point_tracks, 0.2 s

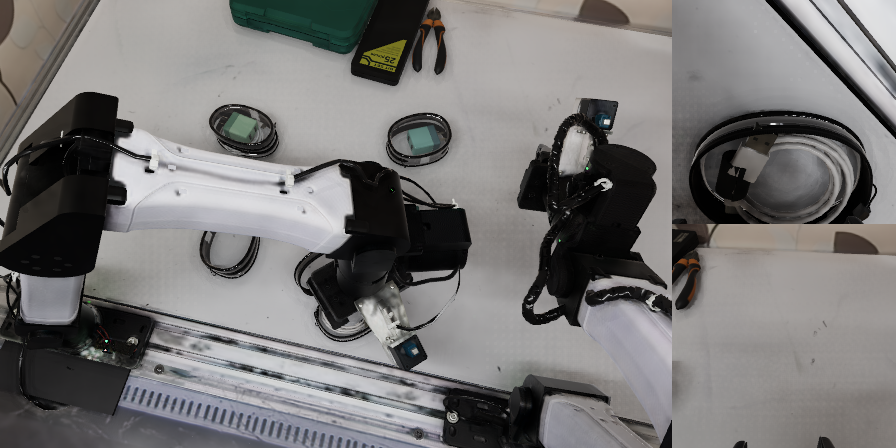R 289 -92 674, 14 -63 76, 99 14 -7, 28. L 28 97 667, -2 43 90, -86 46 -24, 65. Camera 698, 0 -43 -90
0: (573.8, 209.5, 0.583)
1: (536.2, 151.9, 0.676)
2: (572.9, 156.5, 0.672)
10: (363.4, 265.2, 0.559)
11: (329.1, 314.1, 0.657)
12: (384.1, 282.1, 0.677)

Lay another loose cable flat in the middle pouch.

0: (573.7, 209.6, 0.583)
1: (536.1, 152.0, 0.676)
2: (572.9, 156.6, 0.673)
10: (355.7, 220.5, 0.509)
11: (321.0, 280.3, 0.608)
12: (380.3, 247.1, 0.627)
